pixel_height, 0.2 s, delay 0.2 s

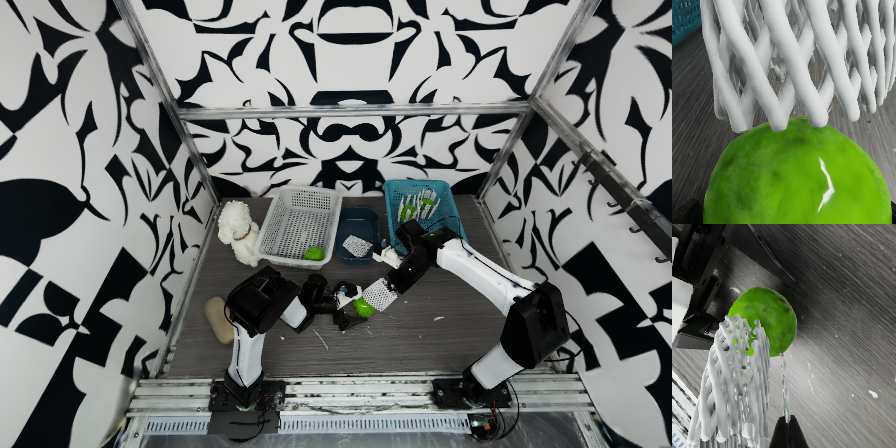R 160 770 381, -38 92 -5, 68 32 66, 2. L 76 882 373, 93 35 13, 14 -1 -99, 90. Camera 907, 0 78 63, 100 0 0

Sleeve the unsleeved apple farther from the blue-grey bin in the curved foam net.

R389285139504499499498 L360306026500500500501
